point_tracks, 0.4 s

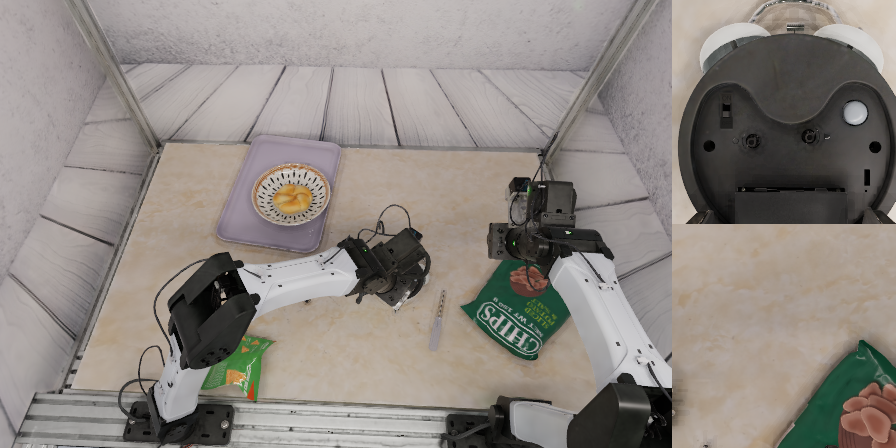R 334 32 802, 3 -1 100, 100 3 -3, 45. L 114 123 861, 29 20 94, 76 55 -35, 65. Camera 867, 0 -55 -83
0: (529.5, 243.2, 0.682)
1: (486.1, 239.4, 0.803)
2: (518.9, 240.4, 0.801)
10: (378.5, 277.1, 0.749)
11: (405.1, 293.3, 0.846)
12: (373.3, 269.5, 0.876)

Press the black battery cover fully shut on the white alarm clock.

0: (529.3, 243.1, 0.682)
1: (486.0, 239.4, 0.803)
2: (518.7, 240.4, 0.801)
10: (378.6, 272.5, 0.732)
11: (407.6, 288.1, 0.828)
12: (375.1, 264.4, 0.859)
